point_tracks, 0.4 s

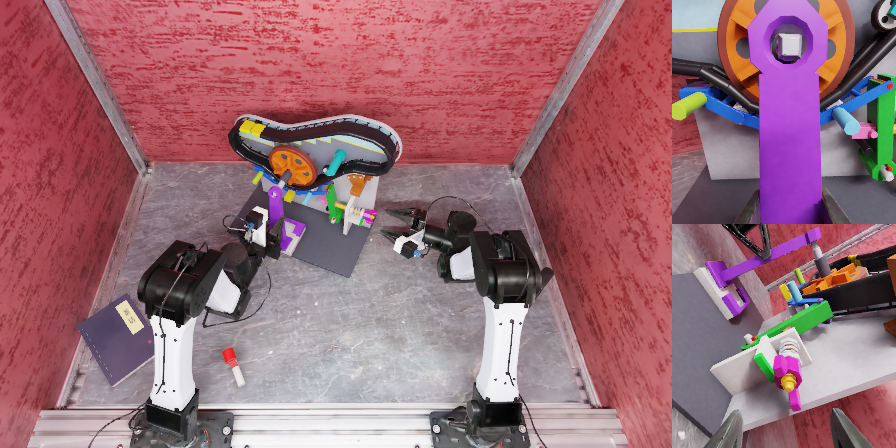R 132 -4 1046, -93 -31 20, 18 -85 -49, 55. L -153 -13 1029, 40 -77 50, 92 33 -21, 34. Camera 962, 3 -57 -82
0: (433.6, 237.3, 1.022)
1: (384.2, 234.5, 1.064)
2: (391.3, 209.5, 1.028)
10: (251.0, 257.5, 0.969)
11: (284.5, 222.4, 1.024)
12: (265.5, 215.3, 1.035)

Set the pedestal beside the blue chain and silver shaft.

0: (433.6, 237.4, 1.022)
1: (384.2, 234.4, 1.064)
2: (391.3, 209.7, 1.028)
10: (253.0, 255.3, 0.974)
11: (280.0, 217.9, 1.031)
12: (273.0, 215.2, 1.036)
